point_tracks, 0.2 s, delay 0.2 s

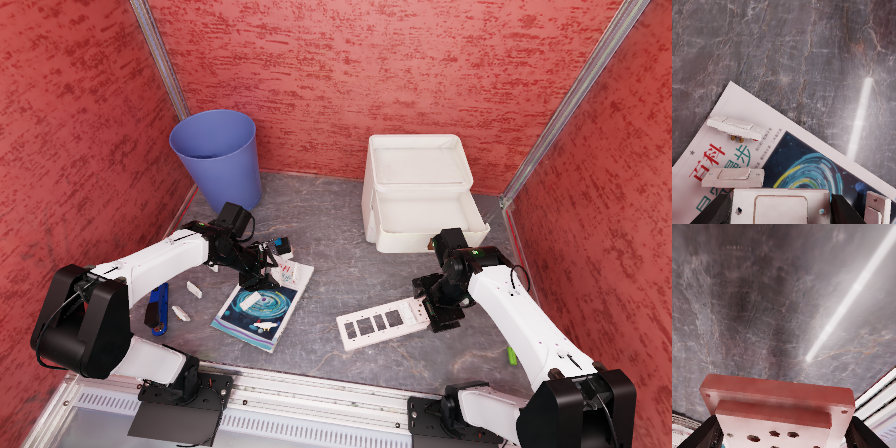R 209 206 724, -19 57 80, 26 81 -52, 69. L -160 133 797, 55 46 69, 19 74 -64, 56. Camera 821, 2 -62 -78
0: (448.9, 291.3, 0.628)
1: (416.9, 293.8, 0.747)
2: (432.6, 330.2, 0.701)
10: (238.5, 257.5, 0.714)
11: (275.2, 288.2, 0.772)
12: (273.5, 263.2, 0.822)

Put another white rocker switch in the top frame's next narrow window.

0: (448.9, 291.3, 0.628)
1: (418.2, 296.7, 0.743)
2: (431.2, 327.1, 0.704)
10: (251.4, 268.8, 0.655)
11: (287.0, 291.2, 0.735)
12: (284.1, 278.8, 0.757)
